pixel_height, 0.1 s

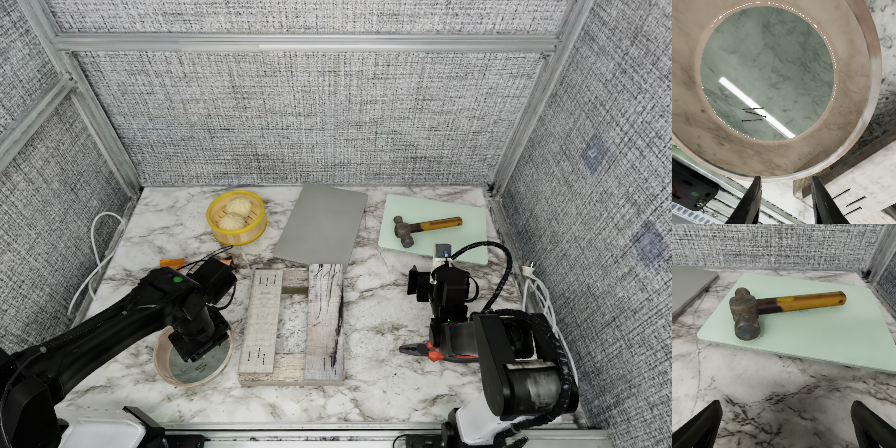R 242 798 517, 7 42 90, 100 -5 -6, 92. L -269 782 313, -4 100 1, 73 2 68, 32. Camera 872, 0 77 64, 100 0 0

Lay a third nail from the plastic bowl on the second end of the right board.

R434271074500500500500 L192355061502489498501
